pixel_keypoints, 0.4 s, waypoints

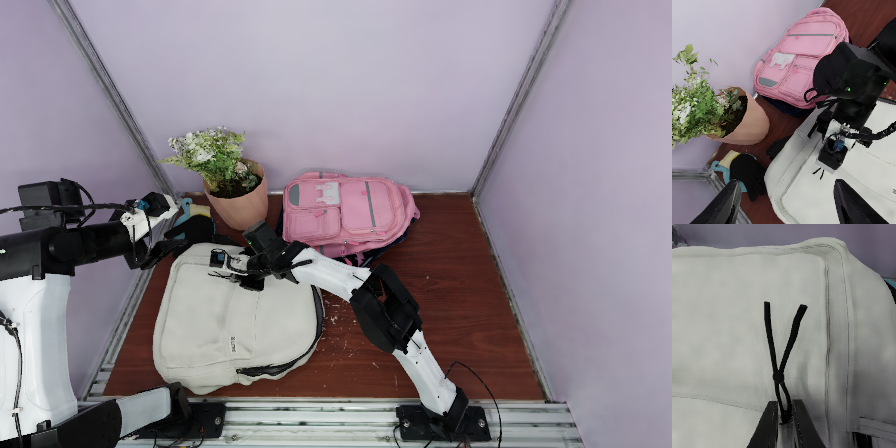R -270 142 845, -78 33 54, -3 -87 49, 8. L -328 10 633, 50 -15 85, 53 83 -17, 62. Camera 876, -1 -64 -77

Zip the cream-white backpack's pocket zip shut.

R412563546379584527381574525 L272524511347535509328482513
